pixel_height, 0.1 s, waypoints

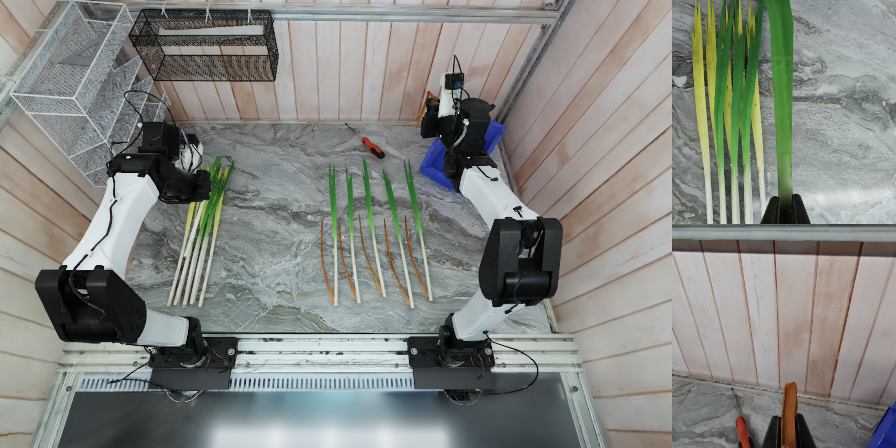R 235 603 669, -21 16 96, 98 3 21, 4. L -315 706 479, 10 90 43, 99 -9 -4, 8. Camera 895, 0 88 48, 100 -1 0

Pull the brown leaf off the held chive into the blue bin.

R478089290485529498498 L203225087507498508497
